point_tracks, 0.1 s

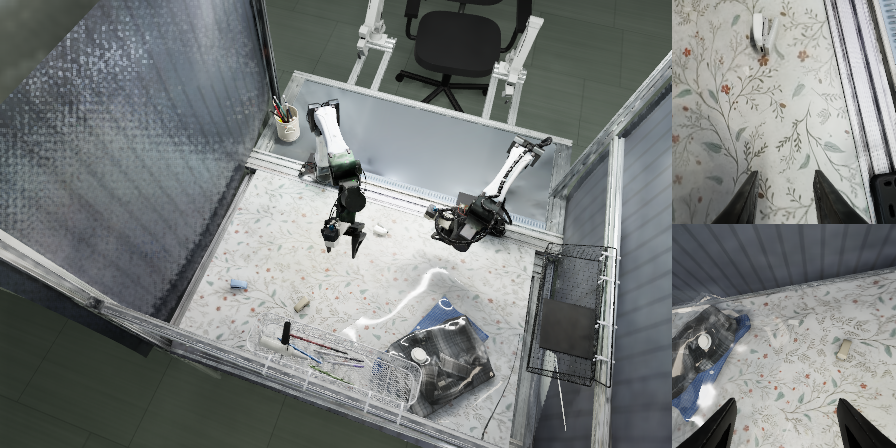R 16 79 1250, -11 96 25, -92 -19 35, 75. L 345 27 1476, -48 16 86, 46 -79 40, 37. Camera 1448, 0 -45 -89
0: (346.2, 211.1, 1.220)
1: (356.7, 254.7, 1.233)
2: (326.7, 247.6, 1.267)
10: (462.5, 226.5, 1.373)
11: (439.8, 225.3, 1.487)
12: (433.7, 238.6, 1.464)

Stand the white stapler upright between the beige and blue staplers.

0: (349.5, 205.5, 1.237)
1: (360.3, 247.7, 1.261)
2: (331.2, 239.7, 1.298)
10: (466.0, 223.4, 1.372)
11: (442.6, 221.2, 1.486)
12: (436.1, 234.5, 1.463)
